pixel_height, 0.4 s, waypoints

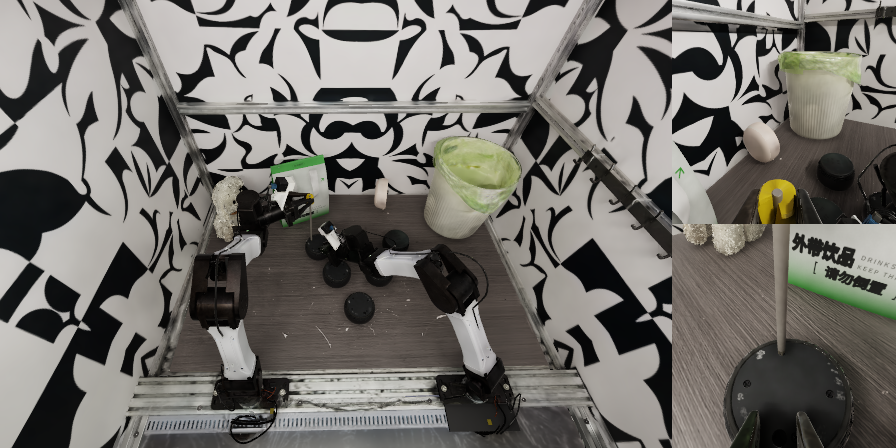R -24 842 572, -70 50 51, 59 1 81, 23. L -72 634 606, 88 -2 48, 48 2 -88, 22. Camera 898, 2 78 63, 100 -2 0

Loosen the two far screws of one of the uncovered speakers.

R325250043497499497499 L304202267508499496478
